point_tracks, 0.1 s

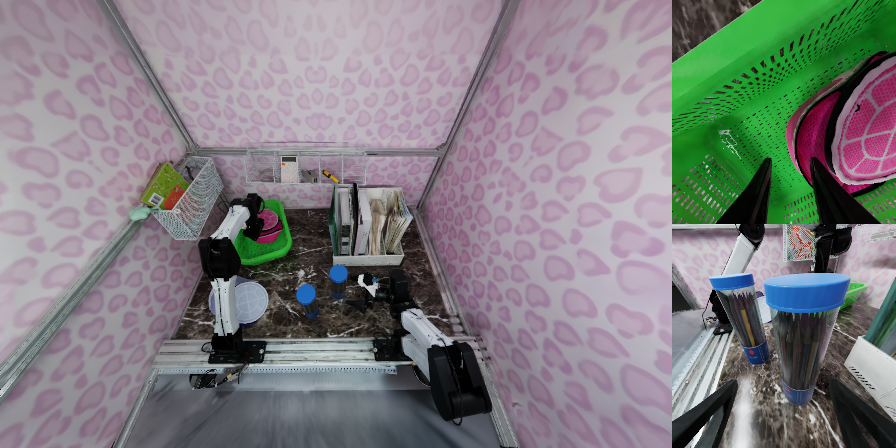R 59 258 776, -95 -3 30, 23 -71 67, 91. L -395 58 992, -18 54 82, 15 -81 57, 39. Camera 885, -1 -64 -77
0: (382.9, 294.7, 0.740)
1: (348.5, 304.5, 0.739)
2: (353.8, 277.8, 0.813)
10: (252.5, 222.5, 0.893)
11: (258.6, 230.8, 1.008)
12: (254.1, 240.8, 0.975)

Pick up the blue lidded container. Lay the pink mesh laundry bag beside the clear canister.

0: (373.6, 290.9, 0.755)
1: (339.1, 296.8, 0.755)
2: (347.0, 271.0, 0.823)
10: (253.9, 225.9, 0.919)
11: (259.5, 233.6, 1.034)
12: (255.3, 243.5, 1.001)
